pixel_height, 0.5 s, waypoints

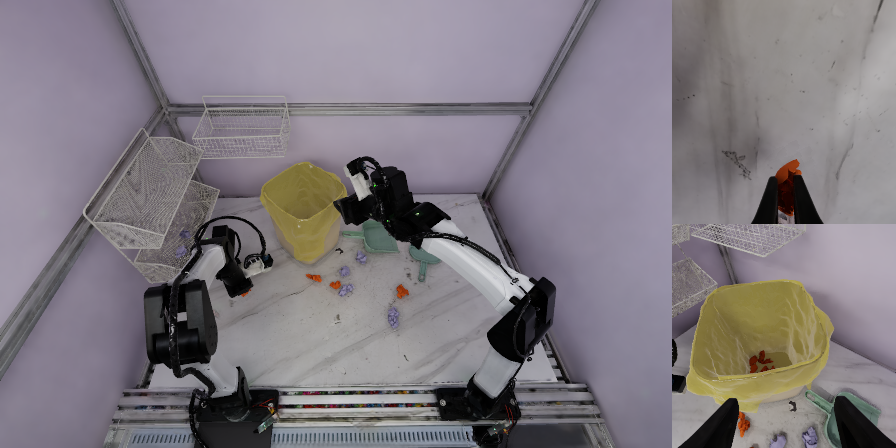R 34 577 552, -54 46 70, 80 1 60, 68. L -277 844 429, 8 99 9, 52 4 -85, 7. Camera 904, 0 78 63, 100 0 0

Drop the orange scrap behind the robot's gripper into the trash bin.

R390257179458514474501 L253236257536472469496
